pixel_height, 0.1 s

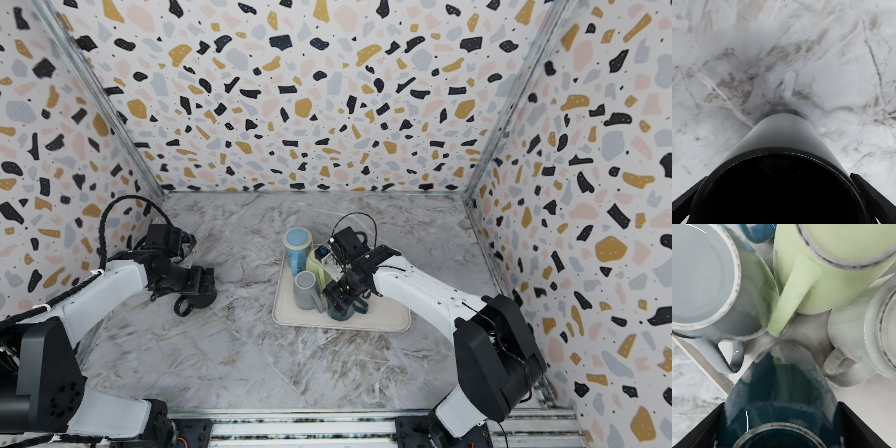R 26 702 357, -24 94 24, 70 0 72, 75. L -368 721 385, -1 94 34, 100 0 3, 94. Camera 792, 1 77 64, 100 -2 0

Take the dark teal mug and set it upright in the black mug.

R343289112500502502460 L189281100499500498501
